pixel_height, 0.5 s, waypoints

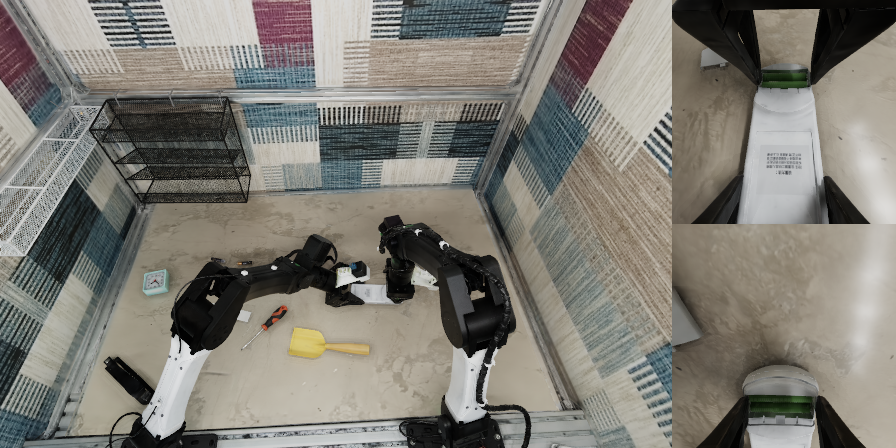R 154 861 464, 2 100 0, -4 1 -100, 47. L 55 875 470, 82 56 -3, -5 2 -100, 54. Camera 891, -1 78 63, 100 1 0

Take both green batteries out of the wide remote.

R397294023499500500499 L359293014498499502460
